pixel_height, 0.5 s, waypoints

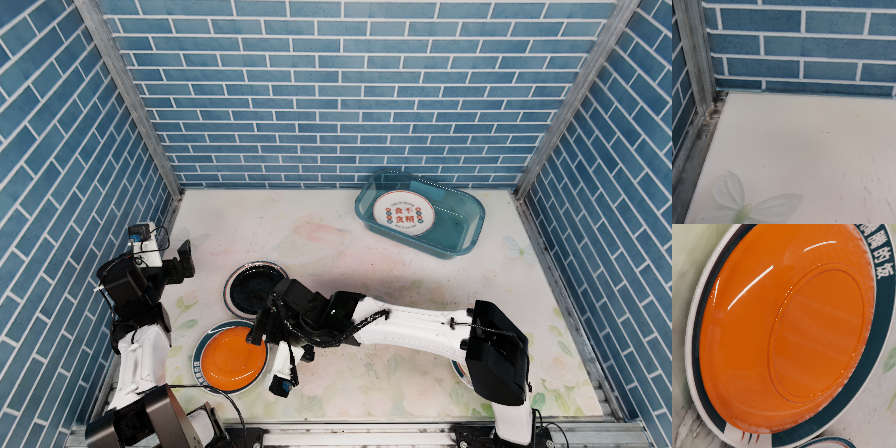R -135 764 293, -64 77 4, -77 -64 6, 92. L -378 667 477, -10 25 96, 99 0 10, 91. Camera 890, 1 77 63, 100 -1 0

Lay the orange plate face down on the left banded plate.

done
